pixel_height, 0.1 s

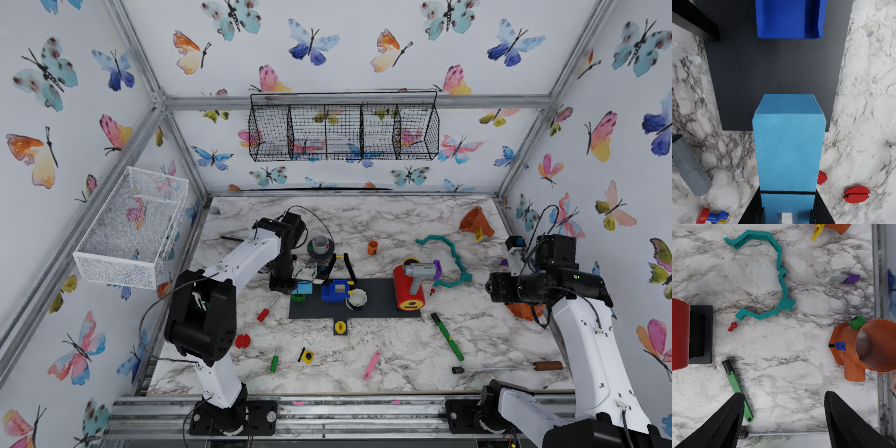R 405 690 362, 0 88 47, 100 1 0, 65. L -138 786 413, 1 100 -2, 2 -2 -100, 25. Camera 881, 0 77 63, 100 0 0

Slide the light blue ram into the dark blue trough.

R503287191500500500499 L292286091503501500489
